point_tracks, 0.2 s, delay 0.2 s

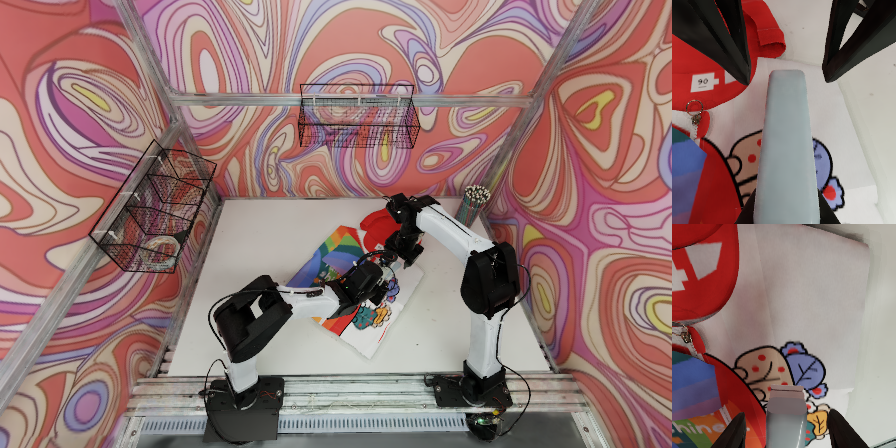R 202 121 891, -5 68 73, 72 53 -44, 49. L 144 176 870, 57 -7 82, 71 54 -45, 24. Camera 878, 0 -64 -77
0: (407.5, 237.7, 0.803)
1: (389.7, 255.3, 0.906)
2: (407.3, 268.0, 0.876)
10: (363.0, 289.8, 0.772)
11: (387.3, 284.4, 0.860)
12: (376.3, 275.5, 0.880)

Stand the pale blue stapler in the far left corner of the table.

0: (410.8, 233.4, 0.796)
1: (392.9, 251.3, 0.901)
2: (410.9, 264.3, 0.869)
10: (347.6, 291.8, 0.752)
11: (370.4, 281.0, 0.847)
12: (365.3, 277.2, 0.855)
